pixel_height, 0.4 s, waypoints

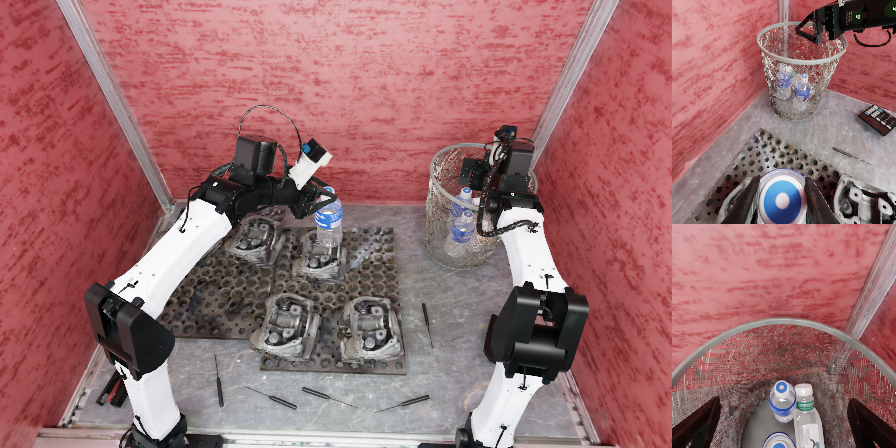R 368 557 687, 17 36 92, 98 -1 -18, 89. L -18 527 563, 80 43 42, 46 -1 -89, 29. Camera 882, 0 74 67, 100 0 0

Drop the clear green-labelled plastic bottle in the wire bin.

R487168322499500501501 L328194352499500501485
